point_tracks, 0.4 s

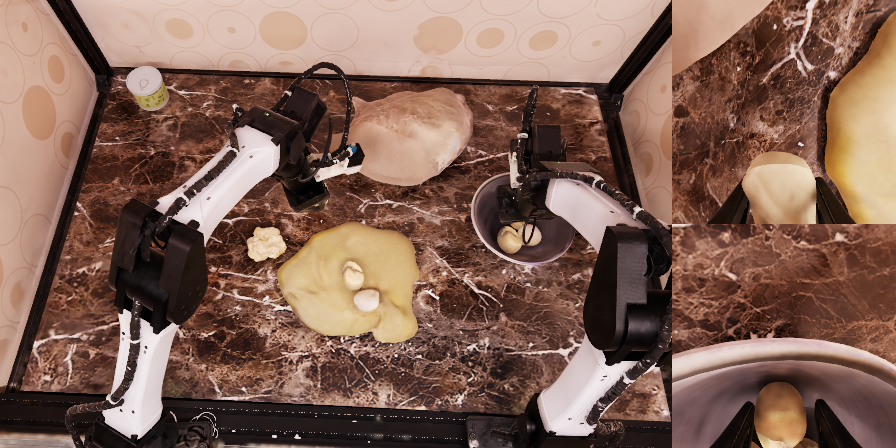R 352 -29 926, 19 13 97, 98 -10 -18, 45. L -42 -52 898, 24 33 91, 35 85 -40, 45. Camera 866, 0 -42 -91
0: (532.2, 197.2, 0.810)
1: (501.7, 210.4, 0.932)
2: (537.2, 206.8, 0.921)
10: (292.6, 167.8, 0.789)
11: (319.5, 210.6, 0.885)
12: (308.0, 181.8, 0.911)

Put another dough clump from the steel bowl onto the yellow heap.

0: (530.2, 202.4, 0.819)
1: (500.3, 215.4, 0.942)
2: (535.6, 212.1, 0.930)
10: (291.9, 166.1, 0.783)
11: (319.3, 208.3, 0.880)
12: (308.0, 179.8, 0.905)
